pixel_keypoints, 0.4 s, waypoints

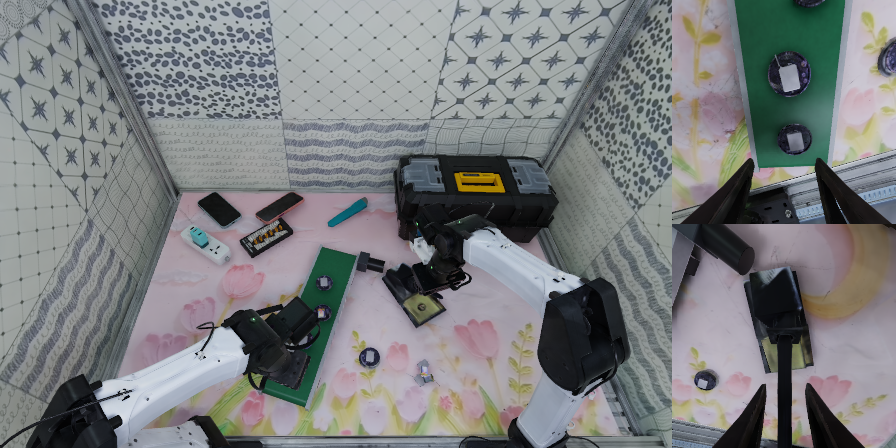R 217 149 884, -5 53 84, 95 -25 21, 37. L -108 303 789, 5 51 86, 94 27 -22, 60. Camera 887, 0 -64 -77

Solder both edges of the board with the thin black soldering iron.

R605566512579606509604593510 L437698500465725501432707499
